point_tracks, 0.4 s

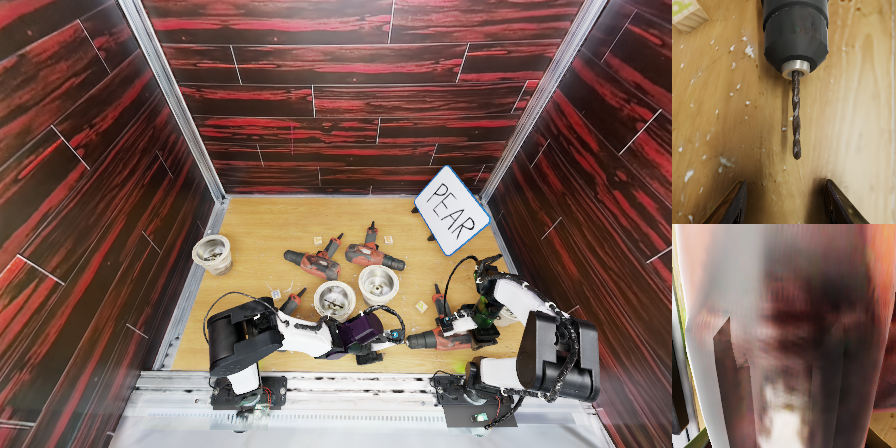R 397 334 841, -5 78 63, -12 -63 77, 68. L 129 359 840, 60 35 72, 13 85 -52, 51. Camera 897, -1 -63 -78
0: (484.8, 312.6, 0.766)
1: (476.8, 350.4, 0.807)
2: (462.5, 322.7, 0.875)
10: (357.0, 342.8, 0.754)
11: (381.7, 357.6, 0.822)
12: (376.7, 332.2, 0.858)

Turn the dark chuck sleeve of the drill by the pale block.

0: (484.8, 312.6, 0.766)
1: (473.3, 343.6, 0.823)
2: (465.6, 328.7, 0.859)
10: (368.4, 330.5, 0.772)
11: (401.5, 359.9, 0.785)
12: (393.4, 331.9, 0.859)
